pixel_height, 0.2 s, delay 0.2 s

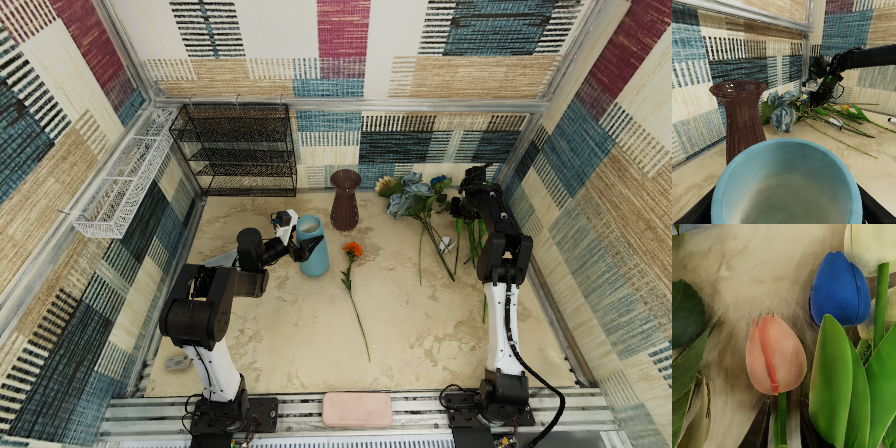R 448 870 735, 10 91 40, 97 0 -24, 22. L -70 695 536, 81 0 58, 58 -1 -81, 77. Camera 884, 0 78 62, 100 0 0

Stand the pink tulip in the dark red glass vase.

R459216010500501500478 L311229189500500500458
